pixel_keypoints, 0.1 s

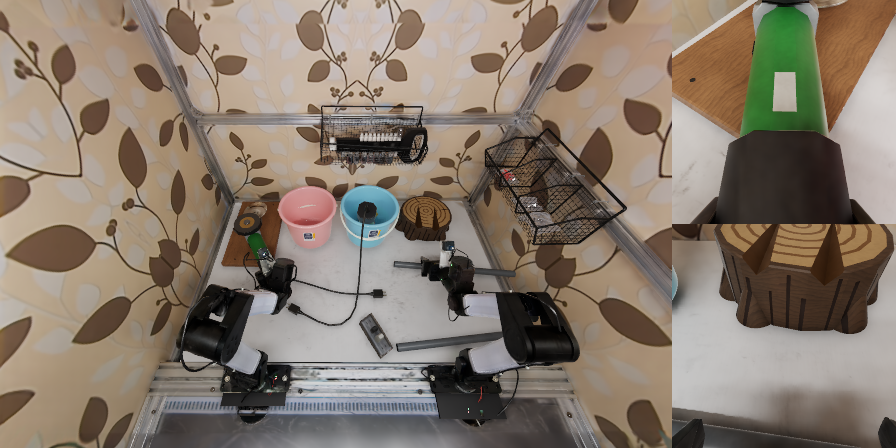R 369 131 943, -1 -40 92, 100 -3 0, 93. L -244 163 939, -44 -24 87, 86 -40 32, 62. Camera 888, -1 -63 -77

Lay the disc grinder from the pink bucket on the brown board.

R613582500 L442587500443559498424573502
